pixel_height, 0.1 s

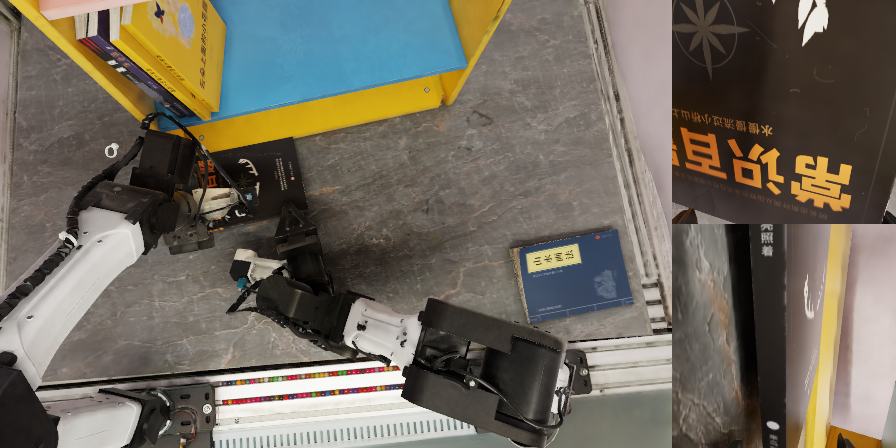R -77 719 144, -27 38 89, -9 -93 37, 45. L -241 713 160, -6 97 24, 18 24 -95, 86. Camera 756, 0 98 18, 100 0 0

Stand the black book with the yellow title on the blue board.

R291212033500500499499 L194202049505499500499
